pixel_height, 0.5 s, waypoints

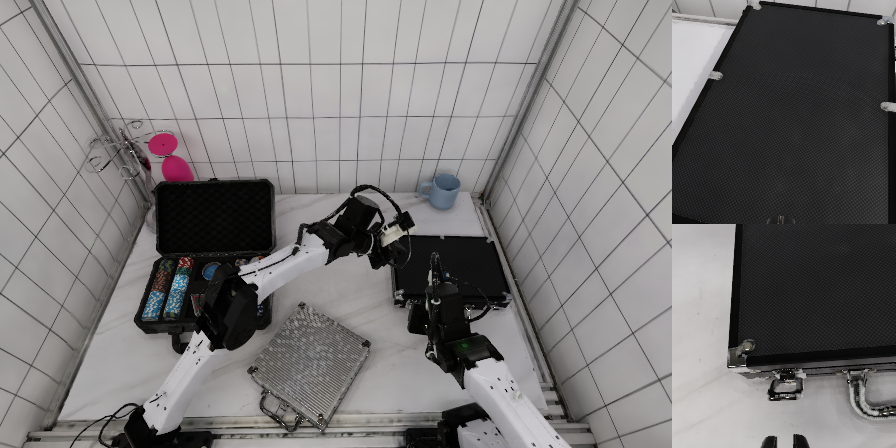R 199 764 396, -5 68 73, 99 15 -7, 8. L 161 733 535, 81 55 19, 21 2 -98, 0. Camera 881, 0 76 65, 100 1 0

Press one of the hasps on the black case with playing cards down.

R420304107501489483500 L403258106497505494500
